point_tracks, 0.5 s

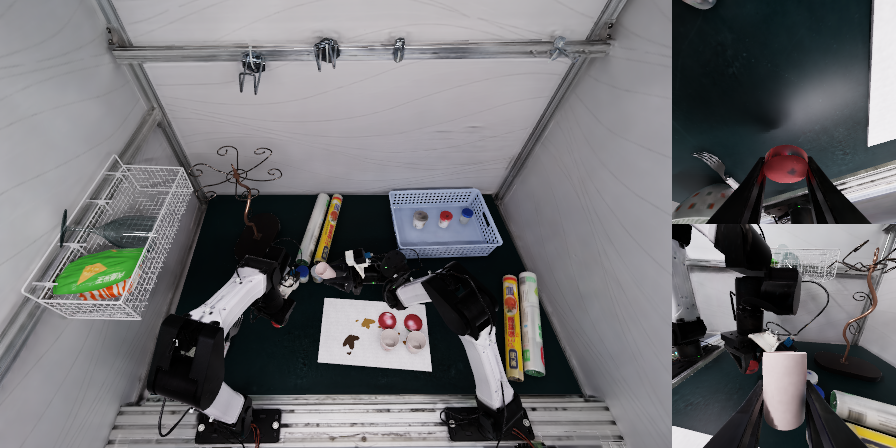R -22 140 862, -99 0 -11, -6 -82 57, 36. L -161 263 868, 4 65 75, 89 32 -33, 42. Camera 905, -1 -62 -78
0: (370.2, 273.5, 0.876)
1: (328.6, 283.5, 0.846)
2: (327.6, 265.3, 0.878)
10: (269.7, 297.3, 0.778)
11: (287.7, 322.3, 0.858)
12: (269.6, 313.1, 0.878)

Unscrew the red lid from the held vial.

0: (370.2, 273.5, 0.876)
1: (328.4, 281.2, 0.850)
2: (327.7, 267.2, 0.875)
10: (273.6, 302.1, 0.815)
11: (287.8, 323.9, 0.900)
12: (272.9, 314.9, 0.917)
